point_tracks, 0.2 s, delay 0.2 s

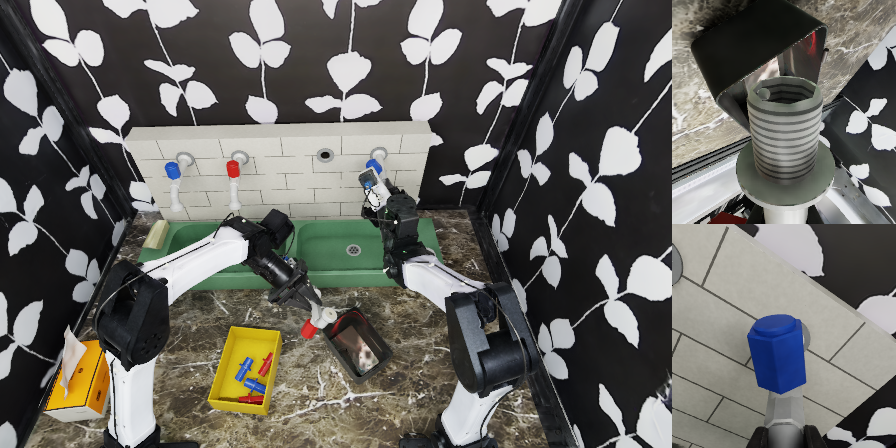R 115 -91 886, -5 -72 69, 84 -40 -36, 21. L -49 177 818, 70 67 23, 71 -68 -16, 18. Camera 889, 0 -67 -74
0: (392.0, 221.8, 0.803)
1: (376.6, 189.6, 0.893)
2: (391.9, 182.0, 0.878)
10: (273.6, 269.2, 0.790)
11: (320.0, 298.5, 0.815)
12: (307.9, 309.7, 0.821)

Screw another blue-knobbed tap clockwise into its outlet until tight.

0: (393.1, 220.9, 0.807)
1: (381.0, 184.8, 0.888)
2: (389.1, 185.3, 0.891)
10: (273.7, 269.2, 0.790)
11: (317.1, 301.2, 0.816)
12: (310.8, 307.1, 0.820)
